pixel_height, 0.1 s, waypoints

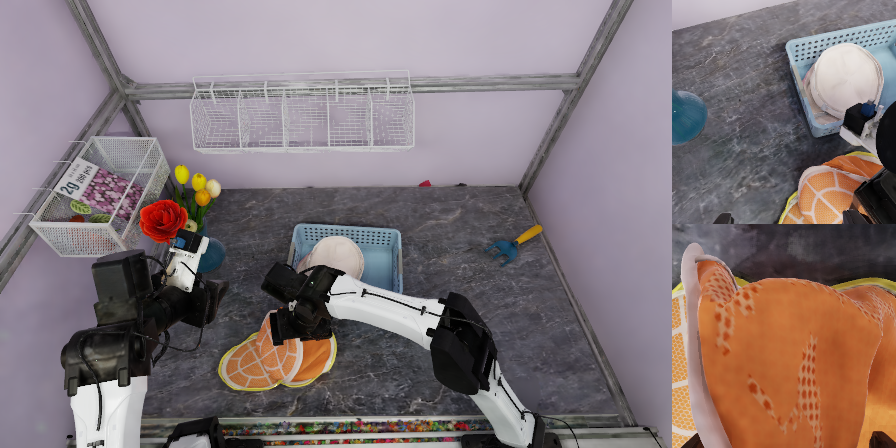R -98 802 323, -28 96 1, 93 27 24, 74. L -233 581 335, 26 62 74, 94 -1 -33, 52. Camera 892, -1 78 63, 100 1 0

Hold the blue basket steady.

R295335091500500501501 L210282312500500501499
